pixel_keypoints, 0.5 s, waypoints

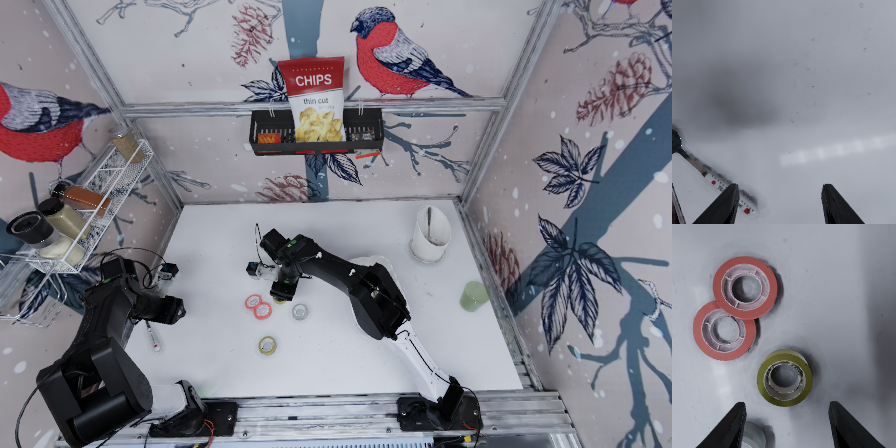R -164 201 920, -30 58 76, 16 -75 64, 56. L -456 243 834, 7 40 91, 98 13 -13, 56. Camera 886, -1 -64 -77

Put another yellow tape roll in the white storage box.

R453573505442617501449580507 L309620500351633499324626501
